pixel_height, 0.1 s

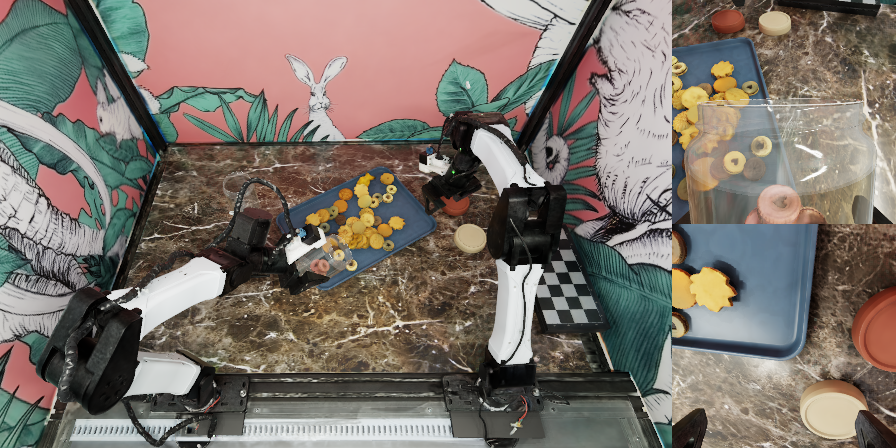R 259 763 565, -14 99 -5, 84 15 53, 92. L -51 742 390, 81 54 22, 27 -1 -96, 82. Camera 871, -1 83 55, 100 2 0

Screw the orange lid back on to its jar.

R455203088500493494501 L318263129500500500459
